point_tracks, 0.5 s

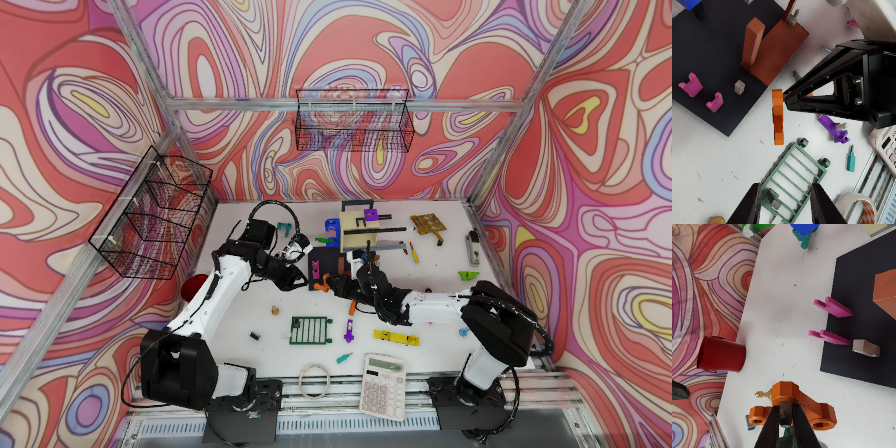R -17 176 850, -76 -13 64, 58 33 75, 7. L -99 158 788, 60 39 70, 60 35 -72, 31. Camera 890, 1 -64 -77
0: (362.4, 292.0, 0.773)
1: (327.9, 280.1, 0.840)
2: (333.2, 281.7, 0.860)
10: (269.2, 267.4, 0.705)
11: (306.0, 283.6, 0.770)
12: (296.9, 274.8, 0.807)

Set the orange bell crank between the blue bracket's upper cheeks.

0: (362.5, 289.8, 0.770)
1: (328.2, 277.7, 0.837)
2: (331.8, 279.0, 0.852)
10: (276.2, 270.8, 0.718)
11: (310.5, 284.8, 0.791)
12: (300.0, 276.1, 0.825)
